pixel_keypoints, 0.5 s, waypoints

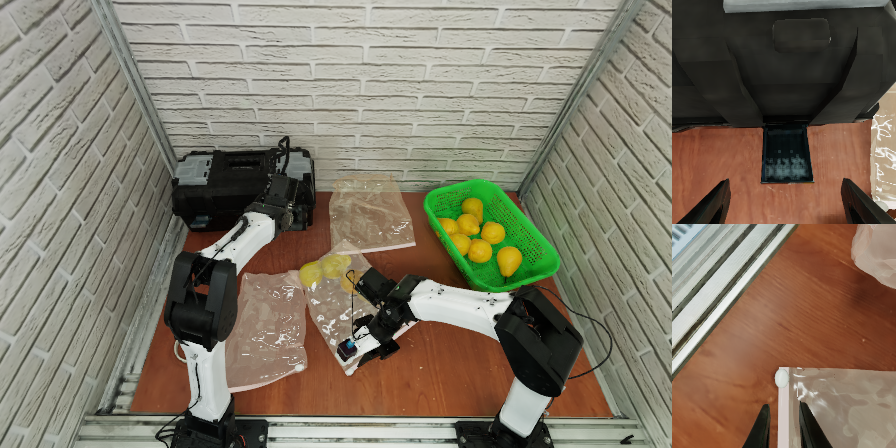R 53 313 826, -46 78 43, -59 -63 51, 21. L -141 -18 990, -4 -3 100, 100 -4 4, 78. Camera 895, 1 -63 -78

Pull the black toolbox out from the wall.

R549649499528710499517689500 L448495541470494536435495536
